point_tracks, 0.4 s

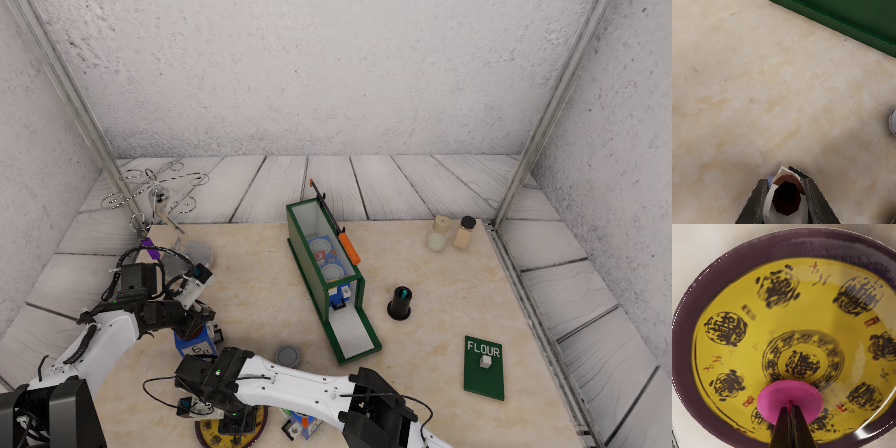R -196 407 759, -9 68 73, -5 -74 67, 3. L -303 204 837, 40 16 90, 79 43 -43, 23. Camera 863, 2 -69 -72
0: (237.0, 397.9, 0.671)
1: (242.6, 422.0, 0.752)
2: (244.0, 410.2, 0.767)
10: (162.9, 315.1, 0.729)
11: (212.0, 316.5, 0.828)
12: (200.2, 306.5, 0.846)

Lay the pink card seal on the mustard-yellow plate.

0: (236.5, 398.7, 0.672)
1: (241.9, 428.9, 0.745)
2: (244.5, 405.3, 0.775)
10: (162.3, 314.3, 0.729)
11: (208.3, 312.7, 0.833)
12: (202.8, 308.1, 0.841)
